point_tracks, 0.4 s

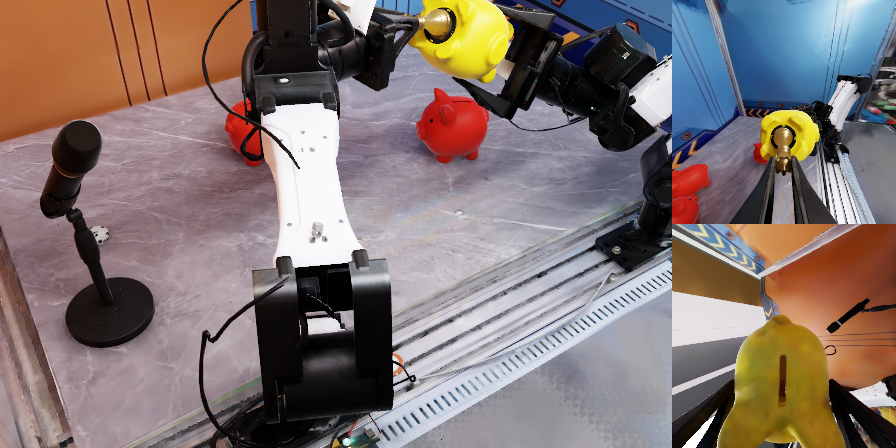R 183 -226 869, -87 -27 -41, -40 88 27, 94. L 76 -225 775, 72 -42 55, 69 51 -52, 17. Camera 712, 0 -75 -66
0: (551.0, 79.1, 0.918)
1: (501.4, 2.0, 0.853)
2: (460.4, 87.1, 0.884)
10: (325.8, 55.4, 0.709)
11: (415.7, 31.2, 0.765)
12: (391.3, 19.3, 0.784)

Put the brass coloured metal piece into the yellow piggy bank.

0: (550.9, 79.1, 0.917)
1: (493.6, 17.7, 0.859)
2: (467.4, 72.4, 0.878)
10: (327.2, 64.6, 0.718)
11: (411.5, 37.9, 0.778)
12: (395.9, 30.2, 0.791)
